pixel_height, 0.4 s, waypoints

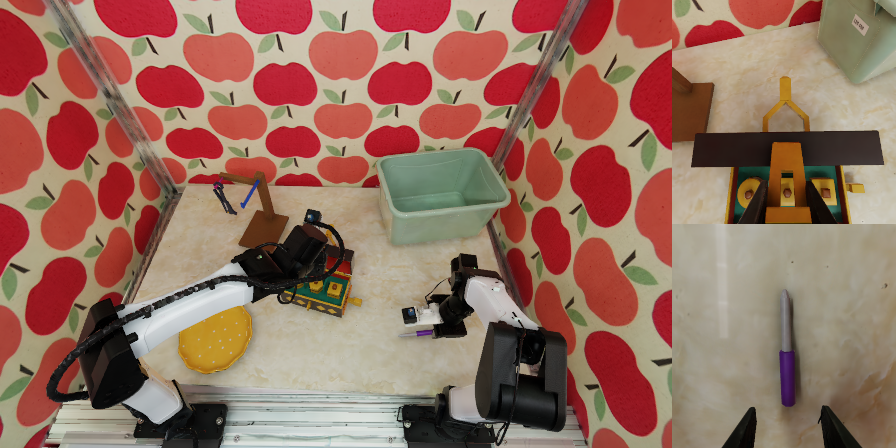R 244 835 296, -20 98 -2, -7 0 100, 47. L -63 674 429, 22 68 70, 95 1 -30, 26. Camera 885, -1 79 61, 100 1 0

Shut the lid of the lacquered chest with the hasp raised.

R434327050500500500501 L308272190514494491499
